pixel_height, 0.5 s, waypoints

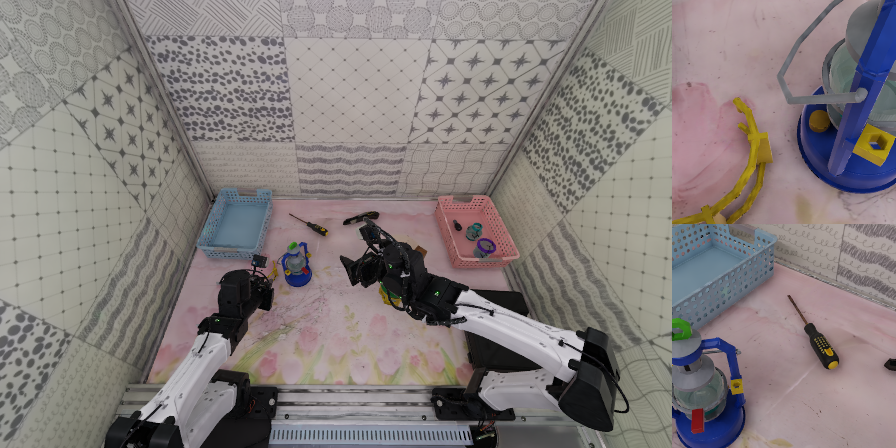R 60 613 409, -54 37 75, 81 0 58, 85. L -200 767 402, 17 58 79, 97 5 -24, 23. Camera 886, 1 77 63, 100 -1 0

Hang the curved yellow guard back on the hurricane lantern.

R357252271500498499501 L261286082516454495501
